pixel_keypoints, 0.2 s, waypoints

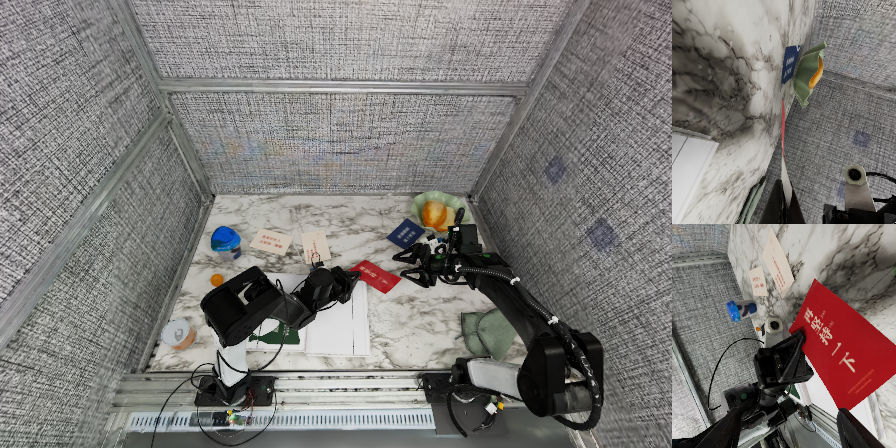R 186 120 799, -81 11 58, 43 79 45, 63. L 68 162 886, 73 -29 62, 8 -87 -50, 1. Camera 868, 2 -64 -77

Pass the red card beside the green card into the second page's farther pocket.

R602559509558536498562564504 L487593478514555474514559469
